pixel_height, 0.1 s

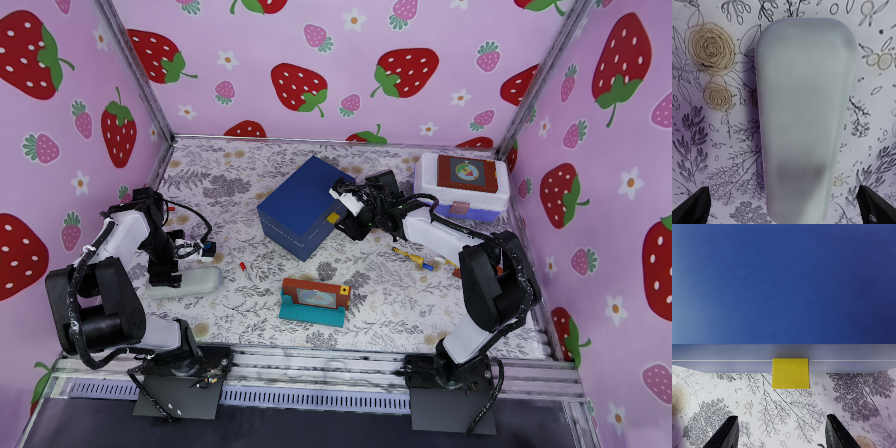R 31 780 537, -58 70 42, 59 1 80, 52. L -390 829 419, -1 100 4, 15 4 -99, 89. Camera 911, 1 83 56, 100 -1 0

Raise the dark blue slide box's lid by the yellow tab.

R343217127503501503501 L177273077494500500501
